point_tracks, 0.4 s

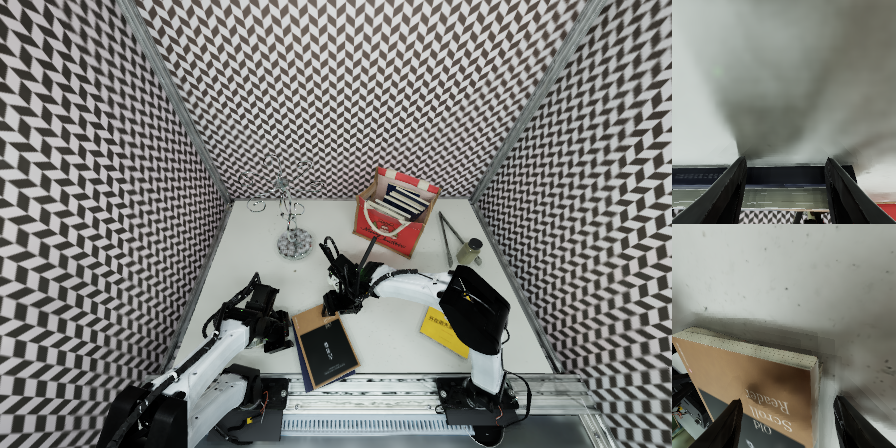R -8 283 754, -45 67 59, 84 10 53, 62. L -145 345 728, 36 51 78, -22 -77 61, 54. Camera 796, -1 -63 -78
0: (351.6, 293.6, 0.683)
1: (322.3, 313.4, 0.732)
2: (343.8, 310.7, 0.775)
10: (266.4, 328.5, 0.635)
11: (288.3, 322.9, 0.750)
12: (290.5, 347.9, 0.706)

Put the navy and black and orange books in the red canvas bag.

0: (347.4, 294.2, 0.685)
1: (318.2, 313.4, 0.735)
2: (340.2, 311.1, 0.778)
10: (266.5, 328.6, 0.636)
11: (288.5, 322.3, 0.752)
12: (290.8, 347.5, 0.708)
